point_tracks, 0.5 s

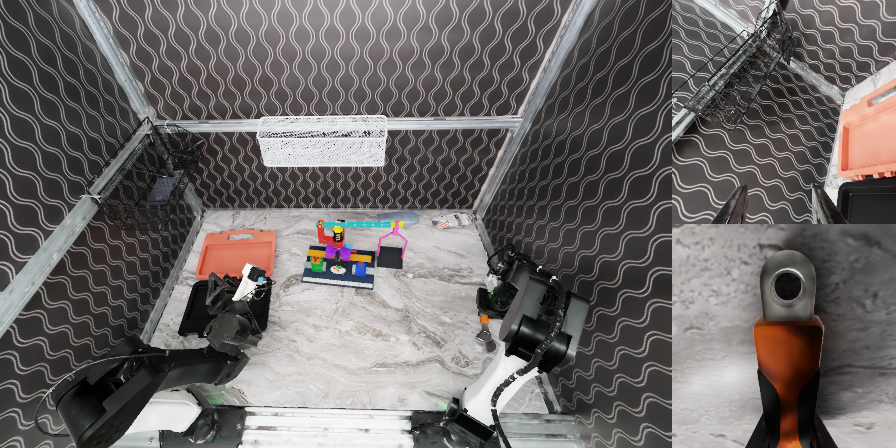R 459 277 880, 0 64 77, 95 23 -19, 23. L -302 143 748, -57 -66 49, 45 26 86, 43. Camera 870, -3 -66 -75
0: (502.5, 296.7, 0.787)
1: (477.7, 311.9, 0.884)
2: (492.5, 316.0, 0.875)
10: (238.8, 316.4, 0.689)
11: (229.7, 279.9, 0.775)
12: (210.5, 277.7, 0.721)

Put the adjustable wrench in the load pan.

0: (499.1, 293.9, 0.765)
1: (478.1, 311.3, 0.859)
2: (485.1, 313.7, 0.854)
10: (238.8, 316.4, 0.689)
11: (229.8, 279.9, 0.775)
12: (210.5, 277.6, 0.721)
